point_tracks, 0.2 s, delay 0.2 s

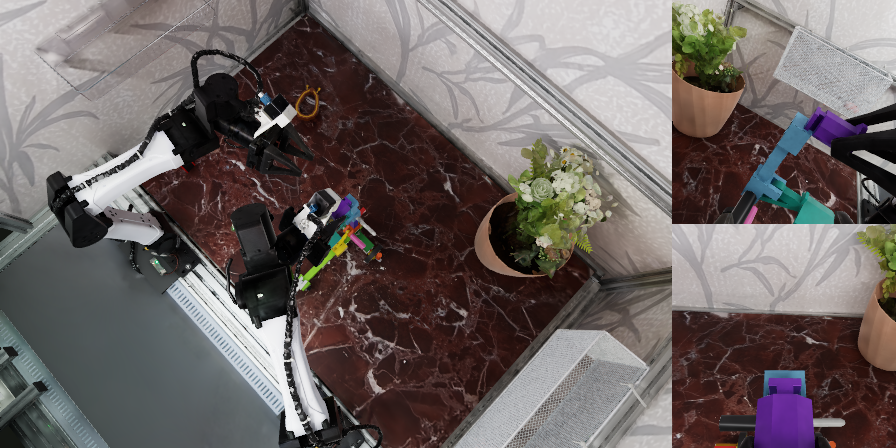R -3 -17 816, 65 -49 58, 69 69 -20, 25. L -66 -117 838, 87 49 -1, -41 71 -58, 45. Camera 1166, 0 -21 -98
0: (287.6, 248.8, 0.747)
1: (325.7, 206.5, 0.821)
2: (342.7, 223.3, 0.812)
10: (246.6, 131.2, 0.839)
11: (293.4, 173.3, 0.819)
12: (309.1, 151.7, 0.857)

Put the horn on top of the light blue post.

0: (288.5, 249.4, 0.753)
1: (330.9, 212.2, 0.825)
2: (338.3, 219.5, 0.821)
10: (246.5, 131.3, 0.839)
11: (293.3, 173.5, 0.819)
12: (309.1, 151.7, 0.857)
